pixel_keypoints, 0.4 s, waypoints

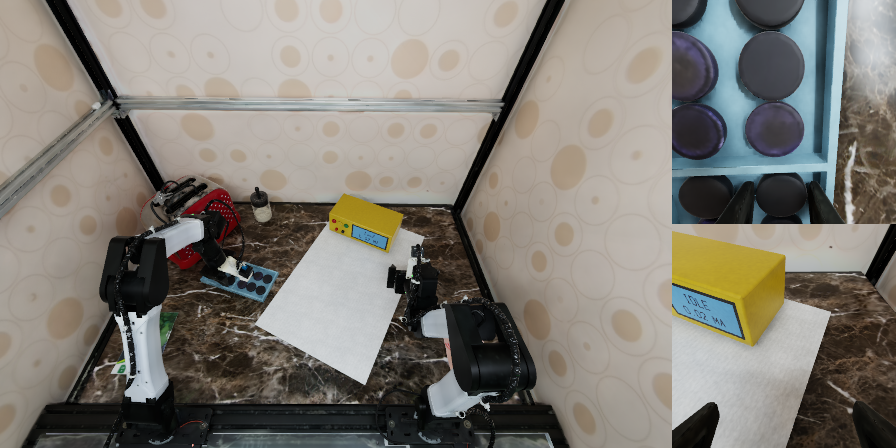R 223 136 903, 7 -38 92, 100 4 -6, 94. L -343 176 948, 14 71 69, -34 69 -64, 36. Camera 845, 2 -67 -74

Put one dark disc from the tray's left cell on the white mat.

L378545497390589503398573493
